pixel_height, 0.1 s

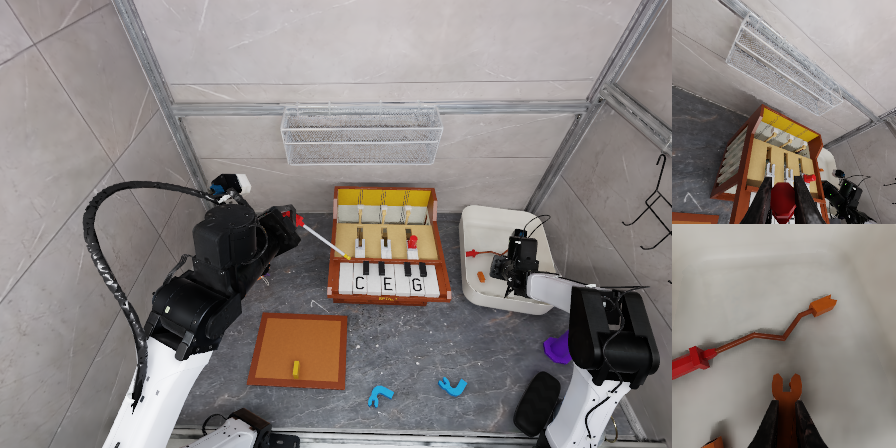R 496 823 578, 29 68 68, 93 -5 -35, 13. L -98 408 404, 27 26 93, 79 -61 -6, 17. Camera 877, -2 73 68, 100 2 0

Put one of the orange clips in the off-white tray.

R507267046500501499487 L286214468500500500483
